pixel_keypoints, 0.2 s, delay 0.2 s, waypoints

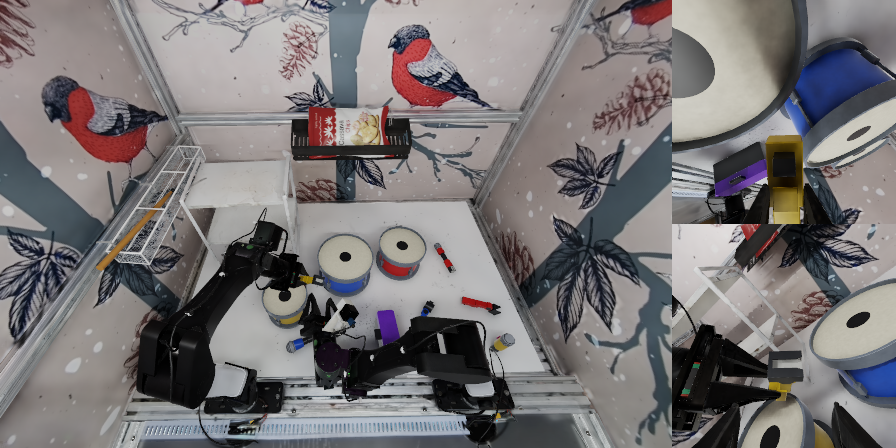R -42 207 732, -13 -74 66, 76 35 55, 60. L -95 162 800, 54 38 75, 22 -92 31, 21. Camera 879, 0 -65 -76

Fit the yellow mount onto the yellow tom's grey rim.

R489683499471609496497619503 L440568506470578500468588508
